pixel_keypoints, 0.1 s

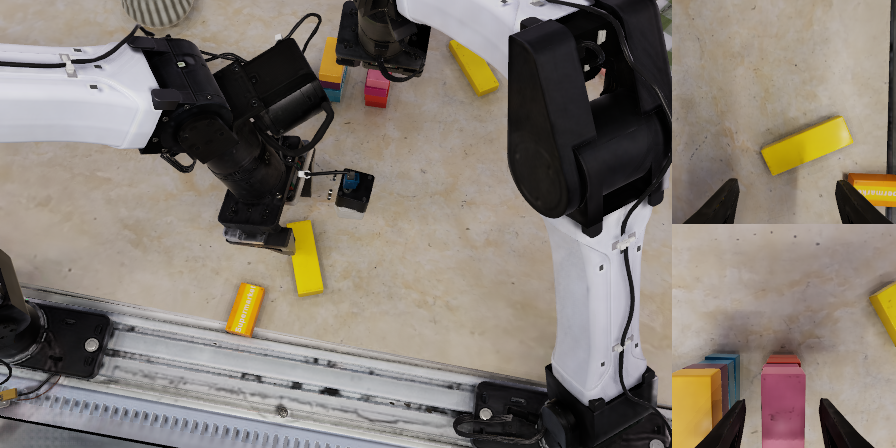R 58 -209 805, 4 7 100, 98 17 -5, 52. L -47 -6 705, 33 44 84, -23 90 -37, 66. Camera 717, 1 -40 -92

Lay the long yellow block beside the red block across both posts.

R562162427521204436583221441 L415402507445541504476450499
